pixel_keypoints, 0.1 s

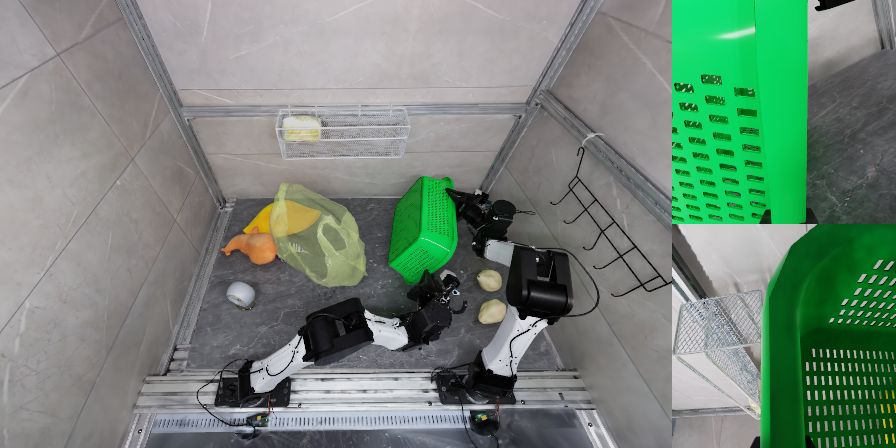R 374 -103 908, -54 -68 49, -15 65 75, 16. L 282 154 833, 22 -73 65, 90 40 14, 13. Camera 883, 0 -64 -77

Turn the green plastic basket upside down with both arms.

R641486484614444485611453478 L592628499596576495591572497
